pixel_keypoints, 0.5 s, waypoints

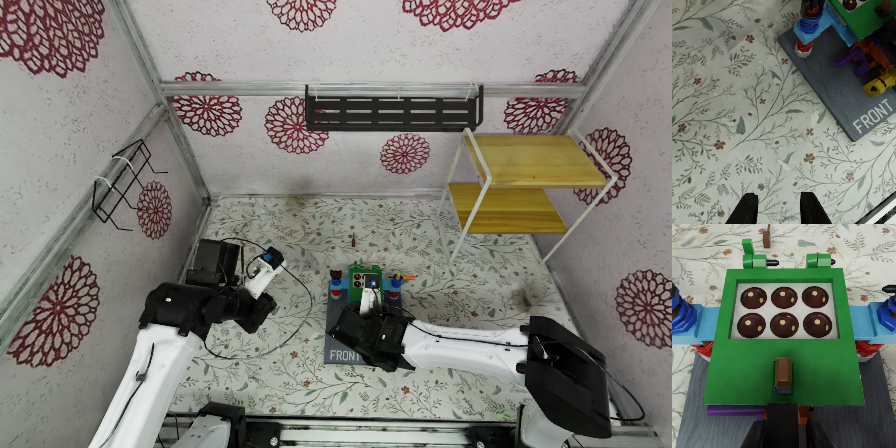R 77 212 774, 1 -15 99, 100 4 0, 25. L -146 165 654, 33 23 92, 79 47 -40, 23. Camera 833, -1 -65 -76

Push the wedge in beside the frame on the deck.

R538676444525636452540637453 L436562589468572584450559578
